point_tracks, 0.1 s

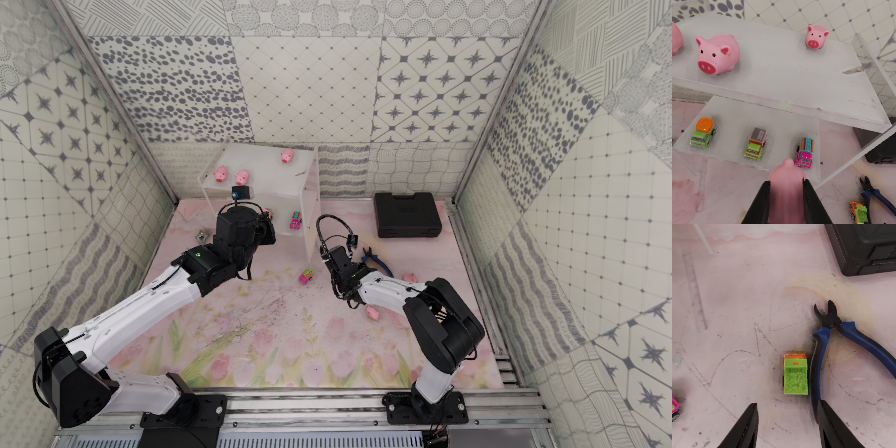R 45 139 943, 7 -9 99, 99 9 -6, 44. L -190 -18 767, 8 -48 88, 99 -8 -14, 23. Camera 903, 1 -63 -77
0: (349.1, 278.4, 0.824)
1: (340.2, 266.9, 0.945)
2: (360.2, 269.0, 0.941)
10: (246.1, 241.7, 0.662)
11: (270.2, 216.4, 0.764)
12: (254.4, 217.8, 0.770)

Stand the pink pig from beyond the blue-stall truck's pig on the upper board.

0: (350.3, 278.2, 0.824)
1: (342.5, 266.6, 0.946)
2: (362.4, 268.9, 0.940)
10: (241.8, 220.7, 0.620)
11: (270.6, 198.7, 0.722)
12: (255.3, 198.2, 0.728)
